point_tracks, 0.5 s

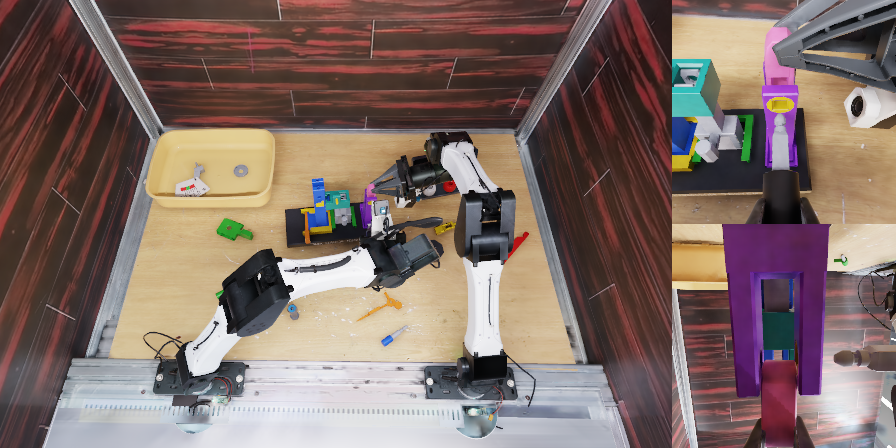R 98 -91 987, -96 23 14, 13 86 -50, 15. L 98 11 970, -8 -50 86, 99 -10 4, 19. Camera 981, -1 -49 -87
0: (424.6, 175.0, 0.970)
1: (374.6, 181.1, 0.996)
2: (377.2, 192.7, 0.978)
10: (386.2, 256.9, 0.866)
11: (384.8, 227.6, 0.970)
12: (368.6, 229.3, 0.969)

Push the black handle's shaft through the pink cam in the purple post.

0: (423.5, 177.9, 0.981)
1: (374.5, 186.0, 1.002)
2: (376.0, 192.5, 0.992)
10: (386.2, 256.9, 0.866)
11: (380.8, 228.0, 0.970)
12: (372.6, 228.9, 0.969)
